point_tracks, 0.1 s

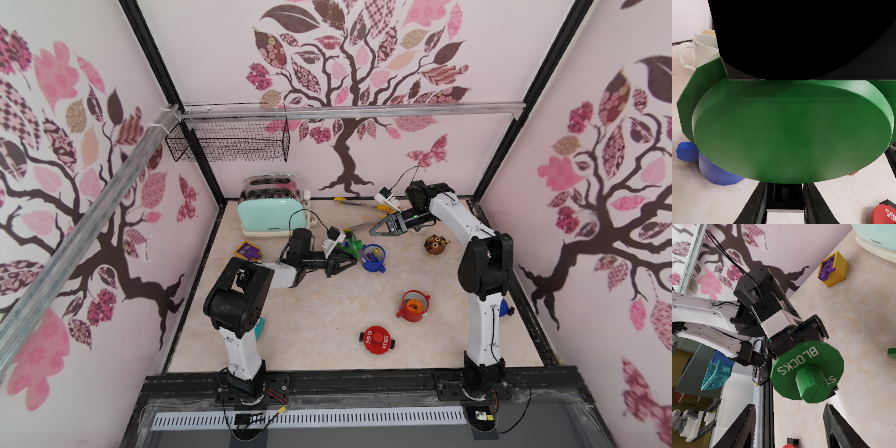R 117 24 825, -93 36 8, 9 1 100, 49. L 49 116 878, 97 2 26, 22 48 -85, 22. Camera 879, -1 -65 -76
0: (412.0, 217.5, 0.815)
1: (375.1, 232.2, 0.791)
2: (374.0, 231.8, 0.859)
10: (314.7, 260.2, 0.847)
11: (352.9, 263.6, 0.860)
12: (349.5, 256.0, 0.896)

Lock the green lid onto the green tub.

0: (410.1, 219.7, 0.825)
1: (373.9, 233.4, 0.796)
2: (372.5, 234.2, 0.863)
10: (313.6, 257.9, 0.841)
11: (351.6, 257.9, 0.859)
12: (350.2, 253.6, 0.875)
